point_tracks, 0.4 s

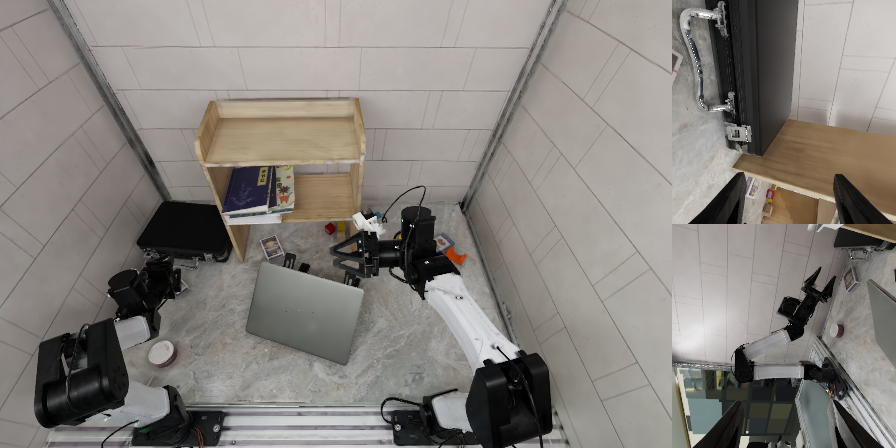R 4 73 698, -99 7 9, 11 51 86, 59. L -468 115 909, 3 -53 85, 0 -85 -53, 60. Camera 909, 0 -65 -76
0: (392.2, 253.7, 0.688)
1: (335.7, 249.1, 0.664)
2: (339.4, 264.0, 0.732)
10: (152.3, 293.7, 0.807)
11: (170.0, 252.7, 0.887)
12: (177.7, 274.3, 0.930)

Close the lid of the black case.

0: (392.3, 253.7, 0.688)
1: (335.7, 249.1, 0.664)
2: (339.4, 264.1, 0.732)
10: (151.7, 293.0, 0.806)
11: (169.3, 251.9, 0.886)
12: (177.0, 273.5, 0.929)
